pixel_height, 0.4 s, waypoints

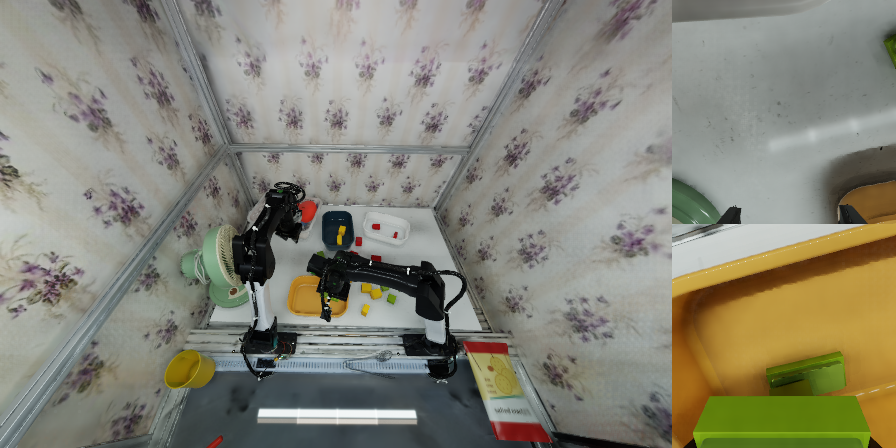R -3 752 303, -10 99 6, -96 -11 26, 63. L -186 699 523, 1 100 -1, 96 -1 -28, 43. Camera 854, 1 75 66, 100 -2 0

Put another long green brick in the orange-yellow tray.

R320301054502478501460 L291240155500500500500
